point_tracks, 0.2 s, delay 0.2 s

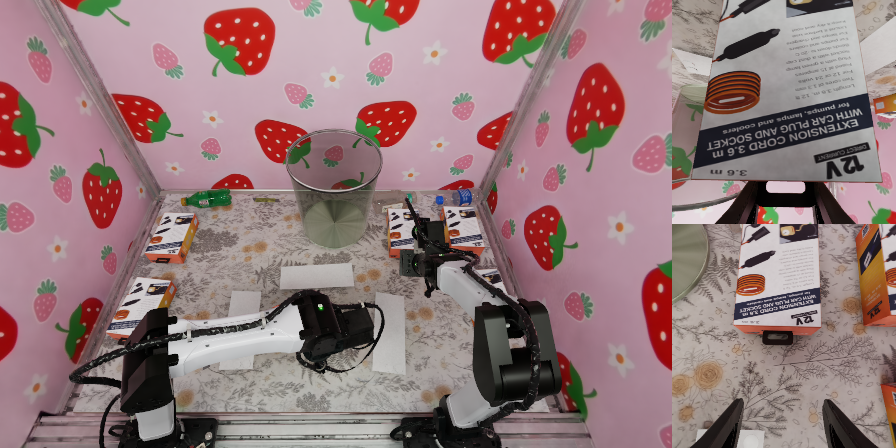R 219 105 932, 1 7 100, 100 3 -2, 61. L -88 182 755, -31 -13 94, -91 34 -25, 38. Camera 885, 0 -63 -77
0: (427.3, 264.6, 0.812)
1: (401.2, 261.8, 0.933)
2: (431.1, 262.8, 0.931)
10: (309.1, 329.1, 0.642)
11: (283.9, 311.8, 0.747)
12: (308.6, 301.2, 0.762)

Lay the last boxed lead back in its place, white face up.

0: (427.3, 264.6, 0.812)
1: (401.2, 261.8, 0.932)
2: (431.2, 262.8, 0.931)
10: (287.0, 302.7, 0.624)
11: (274.1, 293.3, 0.737)
12: (288.9, 277.6, 0.742)
